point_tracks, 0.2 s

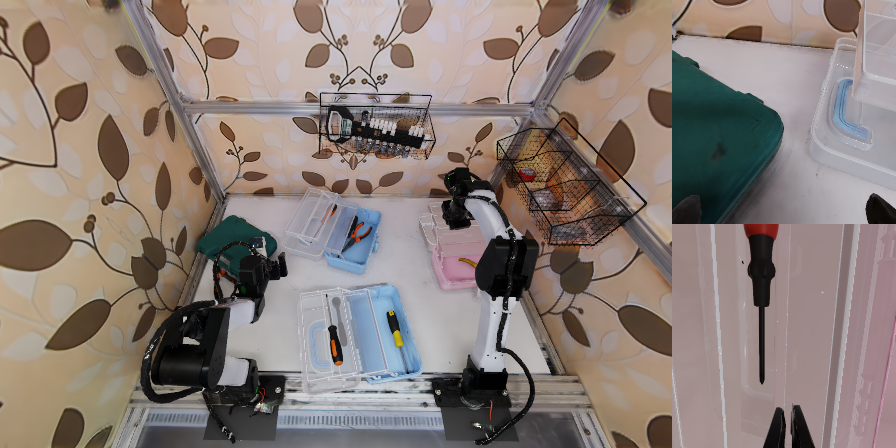R 411 -3 983, 21 37 91, 11 91 -39, 0. L -225 110 929, 2 -45 90, 100 -8 -6, 93. Camera 882, 0 -64 -77
0: (458.4, 208.9, 0.874)
1: (451.2, 220.5, 0.987)
2: (452.8, 225.6, 0.979)
10: (259.2, 279.2, 0.822)
11: (285.3, 255.6, 0.926)
12: (252.2, 258.1, 0.932)

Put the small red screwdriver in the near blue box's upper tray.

0: (458.7, 208.0, 0.873)
1: (451.2, 219.1, 0.986)
2: (452.8, 224.3, 0.979)
10: (259.2, 279.2, 0.822)
11: (285.3, 255.6, 0.926)
12: (252.2, 258.0, 0.932)
